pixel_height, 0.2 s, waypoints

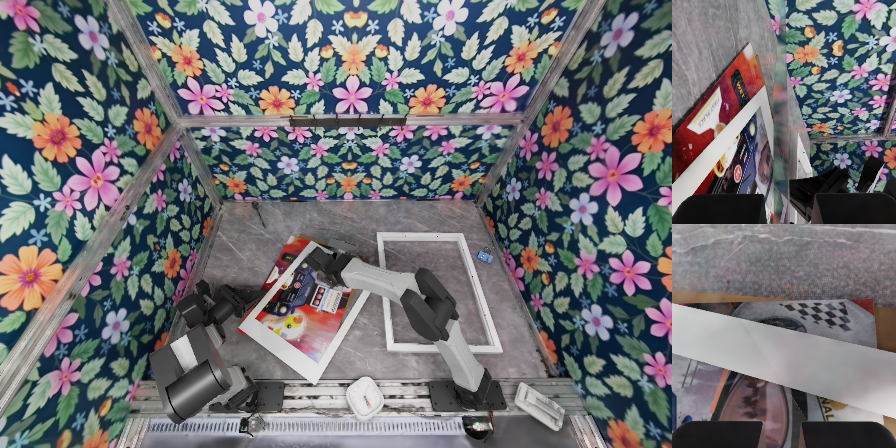R -20 872 455, 5 78 63, 95 16 -28, 0. L -241 804 365, 56 20 81, 24 -97 7, 3. Camera 903, -1 78 63, 100 1 0

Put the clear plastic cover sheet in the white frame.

R331280028498499502500 L258291099502493507497
